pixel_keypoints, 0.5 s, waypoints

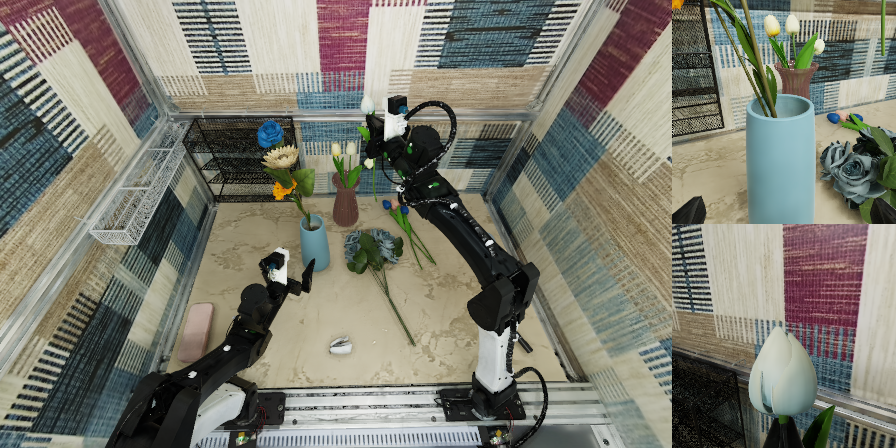R 84 -257 696, -47 -79 39, 88 -39 29, 3. L -109 93 781, 38 -72 58, 93 29 -25, 90. Camera 870, -2 -62 -78

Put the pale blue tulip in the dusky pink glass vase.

R547393552525327482531324479 L439606500480561499442541501
